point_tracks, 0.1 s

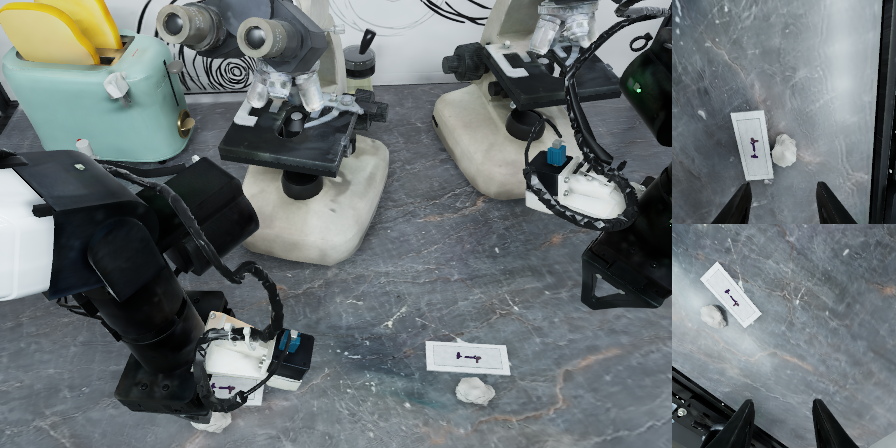R 253 55 494, -11 58 81, 68 -55 49, 46. L -122 155 495, 14 67 73, -12 74 -66, 45. Camera 553, -2 -66 -75
0: (687.5, 204.5, 0.397)
1: (589.7, 304.2, 0.478)
2: (619.4, 261.7, 0.510)
10: (156.8, 319.9, 0.408)
11: (196.2, 423.0, 0.474)
12: (215.7, 357.4, 0.517)

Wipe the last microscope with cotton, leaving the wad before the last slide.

done
